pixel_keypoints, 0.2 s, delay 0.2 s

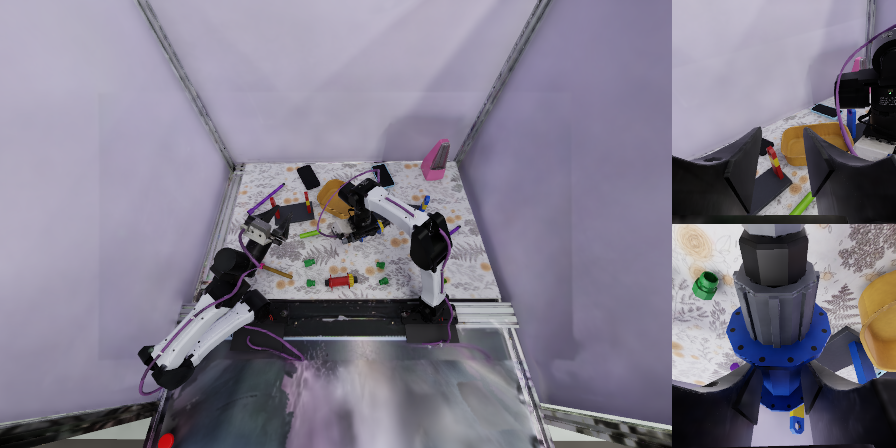R 130 26 949, 6 56 83, -42 -74 53, 34. L -153 -35 708, 47 -87 16, 88 47 -7, 43. Camera 958, -2 -51 -86

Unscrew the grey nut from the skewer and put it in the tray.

R543474463542506479539500460 L434545550466503549451487533
